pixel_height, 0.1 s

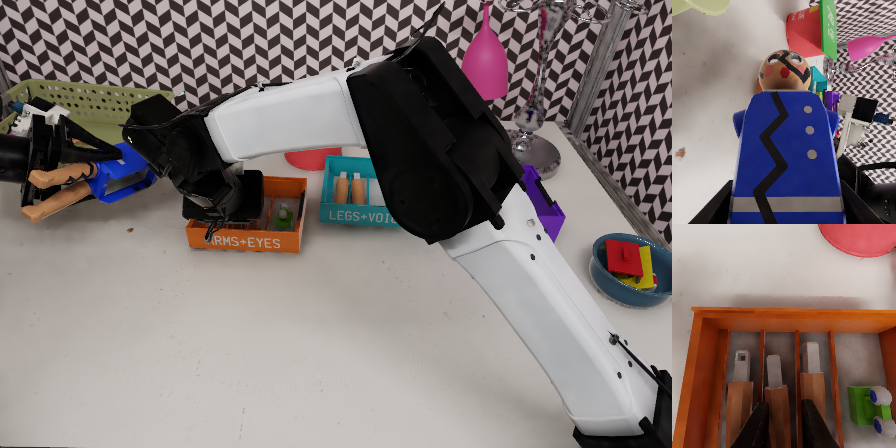R -129 444 550, 6 77 64, 100 -5 -3, 24. L -292 367 523, 80 43 41, 47 -88 0, 60. Camera 480, 2 65 76, 100 -3 0

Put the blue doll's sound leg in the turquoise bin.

R234182085501497501499 L107167132475494493459
